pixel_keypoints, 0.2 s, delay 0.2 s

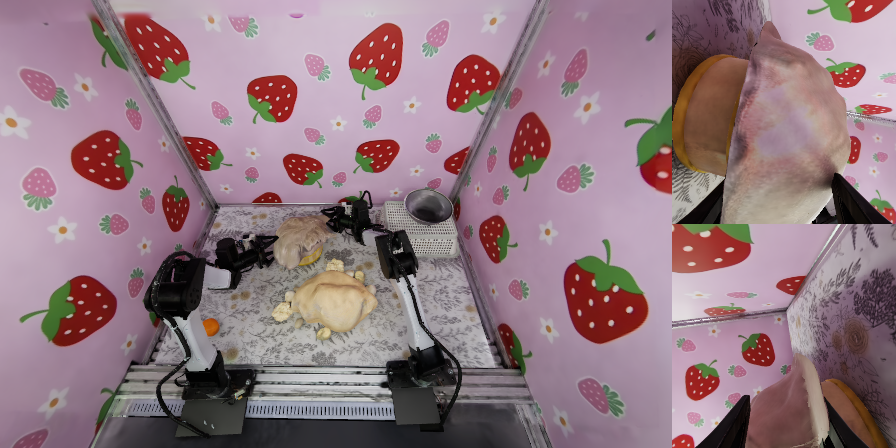R -49 -33 1082, -89 -21 41, 12 74 66, 50. L -230 82 965, 76 -37 53, 4 -79 -61, 70. Camera 899, -2 -64 -77

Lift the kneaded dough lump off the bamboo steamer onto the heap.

R513488470485471466488486463 L409546480438513478441534476
